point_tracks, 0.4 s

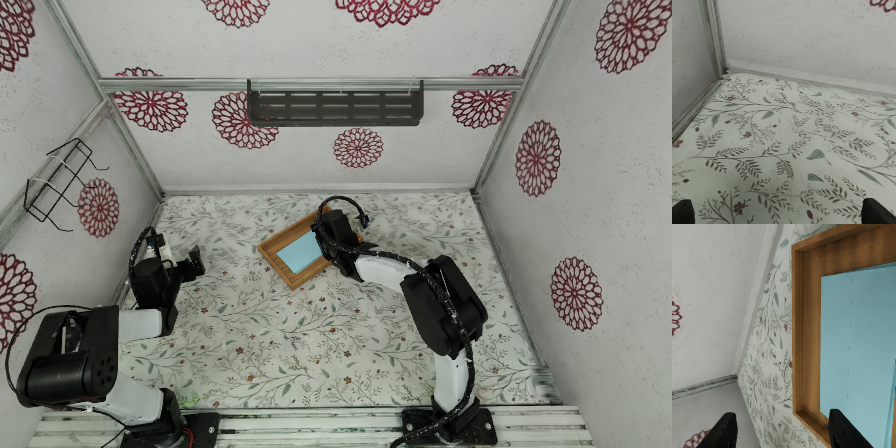R -41 18 950, -35 -27 90, 34 85 39, 54. L -425 81 917, -16 -53 83, 98 -21 6, 92. Camera 875, 0 -64 -77
0: (336.5, 244.3, 0.842)
1: (316.7, 218.9, 0.935)
2: (326.2, 241.3, 0.965)
10: (167.9, 284.2, 0.817)
11: (199.7, 249.6, 0.920)
12: (158.1, 258.4, 0.913)

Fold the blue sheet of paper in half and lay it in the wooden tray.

0: (340.0, 246.6, 0.839)
1: (320.5, 223.7, 0.938)
2: (331.1, 246.5, 0.962)
